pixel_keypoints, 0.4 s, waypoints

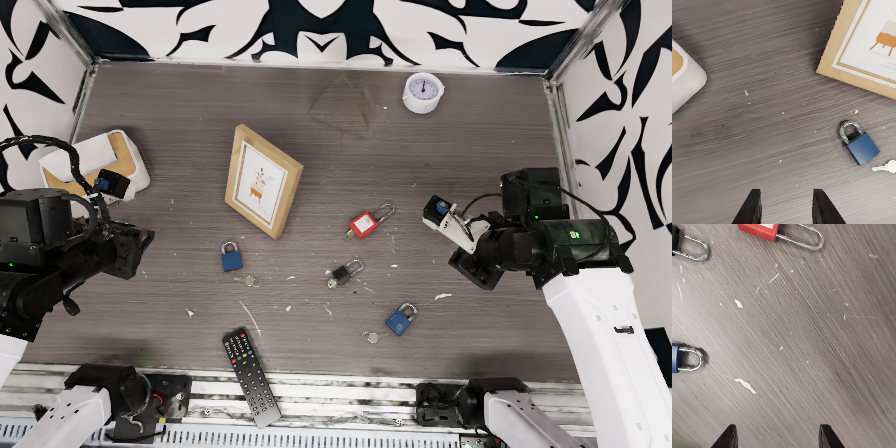R 212 46 646, -18 9 98, 59 -79 18, 47. L -326 16 636, 15 -25 96, 96 28 -7, 32. Camera 777, 1 -34 -94

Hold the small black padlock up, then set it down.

R680540480622560487649513483 L248551500319522500289507500
